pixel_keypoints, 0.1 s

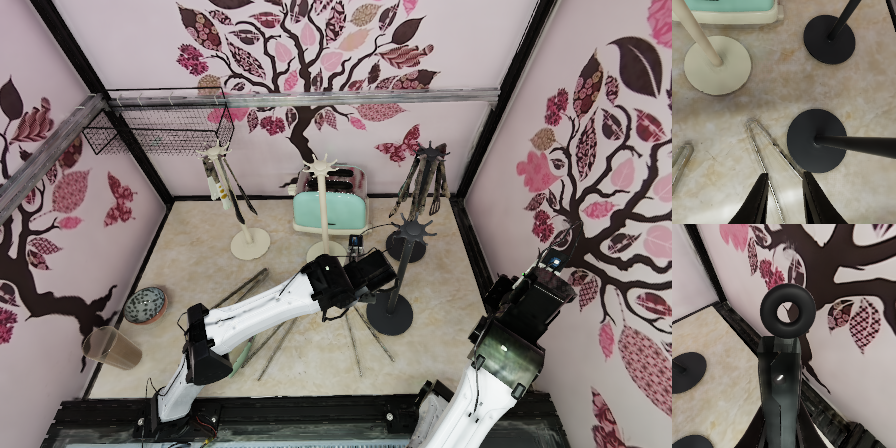R 375 127 606, 59 -20 78, 75 51 -43, 18. L 56 147 757, 21 10 97, 98 4 -21, 26. Camera 883, -2 -64 -77

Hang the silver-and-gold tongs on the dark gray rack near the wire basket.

R679634500683591494692599506 L514596577526605563506605557
